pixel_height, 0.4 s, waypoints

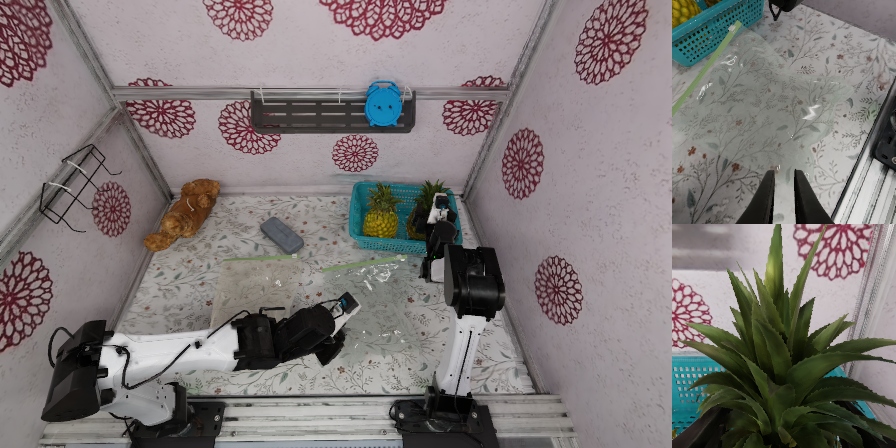R 302 725 685, 11 -2 99, 99 -1 -11, 75. L 17 708 283, 61 66 43, 58 0 -82, 15. Camera 883, 0 76 64, 100 0 0

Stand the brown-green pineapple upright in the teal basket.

R438210214497499501505 L343329174500500500501
